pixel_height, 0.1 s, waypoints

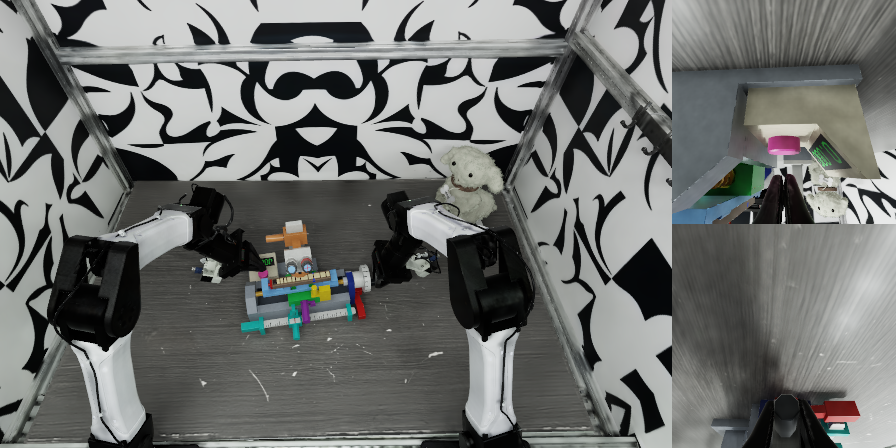R 101 817 507, -29 96 -4, 16 1 -99, 16. L -180 786 526, 63 77 8, -11 0 99, 0. Camera 861, 0 77 64, 100 0 0

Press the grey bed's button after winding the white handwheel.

R380283045498501498495 L260266076500501500500
